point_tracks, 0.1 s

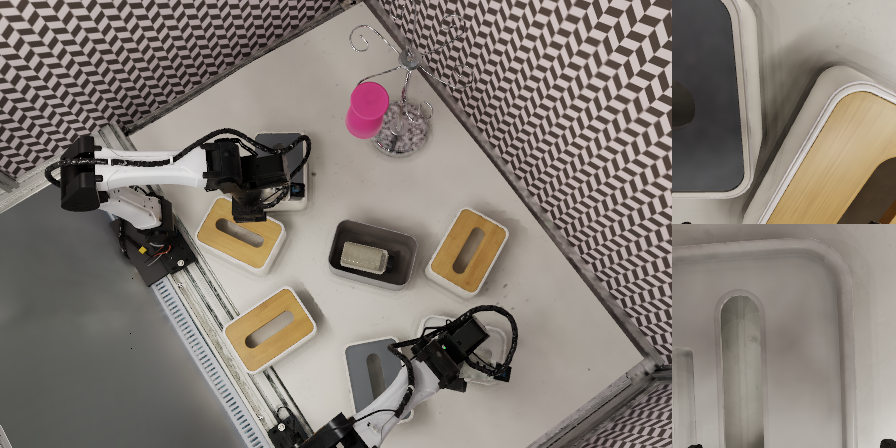R 258 285 1260, 42 25 87, -22 96 -17, 68. L -167 -44 1316, 13 25 96, 1 97 -25, 68. Camera 1380, 0 -26 -96
0: (445.9, 358.9, 1.156)
1: (465.0, 340.9, 1.268)
2: (457.0, 383.3, 1.253)
10: (243.5, 186.7, 1.201)
11: (258.2, 223.3, 1.305)
12: (259.0, 184.3, 1.327)

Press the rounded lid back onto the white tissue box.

0: (448.2, 360.7, 1.175)
1: (463.5, 344.2, 1.291)
2: (456.8, 386.7, 1.271)
10: (243.5, 186.7, 1.201)
11: (258.2, 223.3, 1.305)
12: (258.9, 184.3, 1.327)
